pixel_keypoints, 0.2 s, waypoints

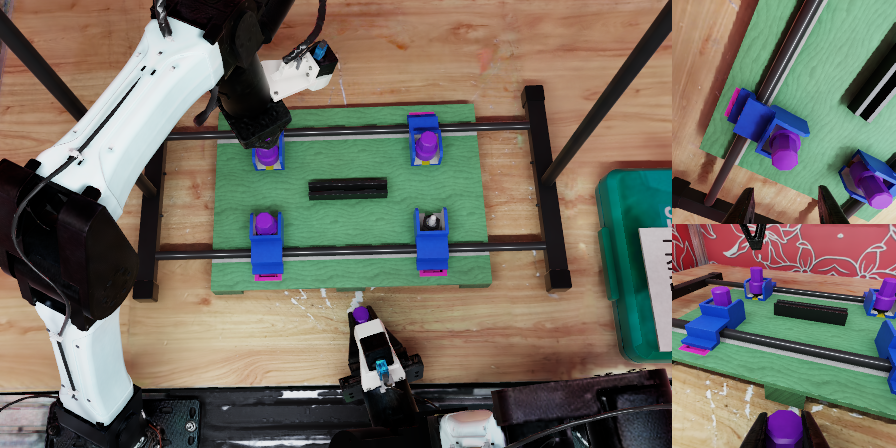R 34 123 797, -28 -83 48, 95 -30 5, 22. L -97 -124 799, 7 27 96, 51 82 -27, 37. Camera 846, -3 -32 -95

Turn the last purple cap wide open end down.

R559780517520648510541638510 L405289500437385499414330501
